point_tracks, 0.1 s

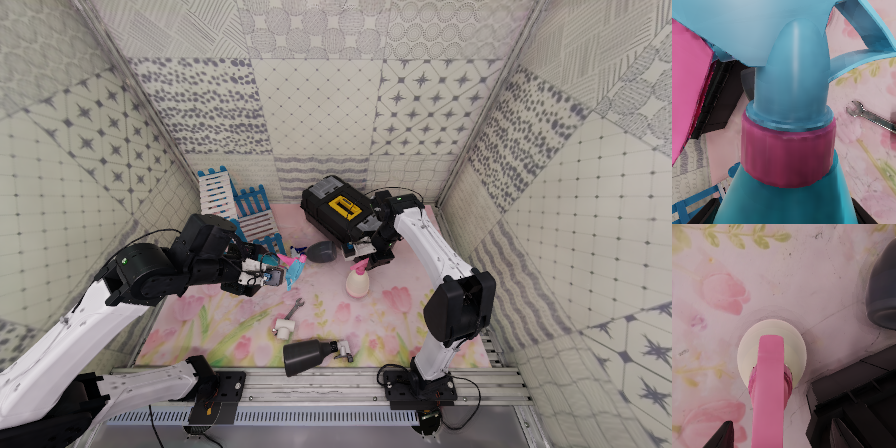R 96 115 702, -33 65 68, -32 -76 57, 52. L -177 108 545, 44 16 88, -15 98 -10, 66. Camera 802, 0 -64 -77
0: (384.2, 237.3, 0.620)
1: (370.6, 270.0, 0.681)
2: (361.7, 250.9, 0.722)
10: (220.8, 268.6, 0.439)
11: (261.4, 285.1, 0.541)
12: (267.6, 250.4, 0.550)

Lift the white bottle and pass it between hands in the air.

0: (383.4, 238.9, 0.618)
1: (370.2, 272.4, 0.676)
2: (361.2, 253.7, 0.718)
10: (190.9, 249.3, 0.416)
11: (248.0, 245.1, 0.518)
12: (245.6, 226.6, 0.511)
